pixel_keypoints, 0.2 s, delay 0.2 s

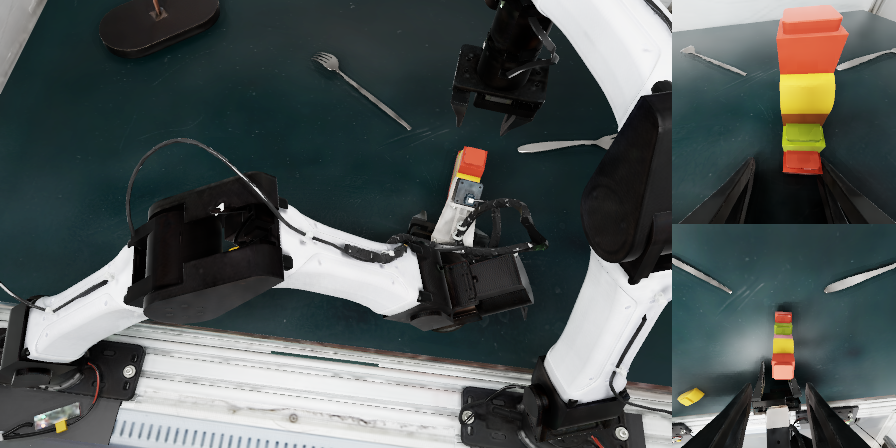R 189 -133 683, 0 46 89, 97 23 -11, 51. L 156 0 770, 17 -54 82, 96 26 -3, 62. Camera 700, 1 -45 -89

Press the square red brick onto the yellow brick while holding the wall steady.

R679232487622331488680349488 L616582449647508448593487454
